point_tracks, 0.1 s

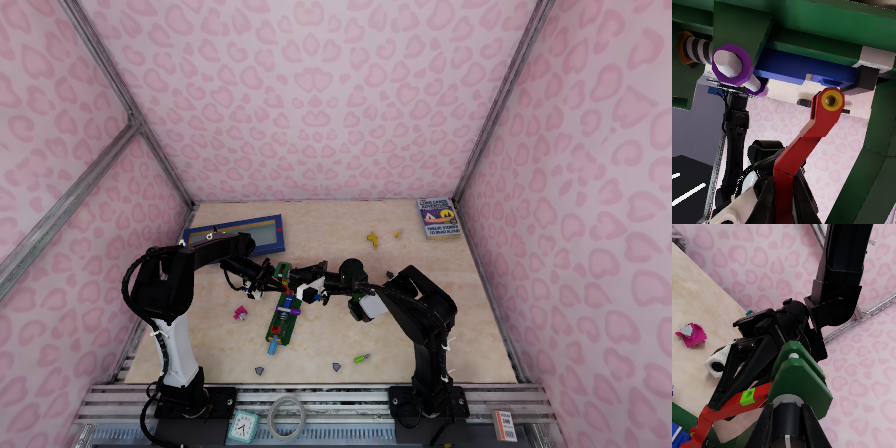R -121 150 819, -98 -15 15, 11 -97 -23, 20. L -162 193 861, 88 47 12, 21 -59 78, 12. Camera 884, -2 -64 -77
0: (334.7, 282.9, 0.801)
1: (294.0, 281.9, 0.824)
2: (295.0, 269.2, 0.815)
10: (247.5, 269.4, 0.847)
11: (285.1, 283.1, 0.874)
12: (281.3, 291.2, 0.848)

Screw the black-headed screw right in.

0: (334.4, 282.5, 0.805)
1: (292.8, 281.6, 0.816)
2: (295.7, 269.2, 0.828)
10: (247.5, 269.5, 0.847)
11: (284.4, 284.6, 0.869)
12: (282.1, 289.6, 0.853)
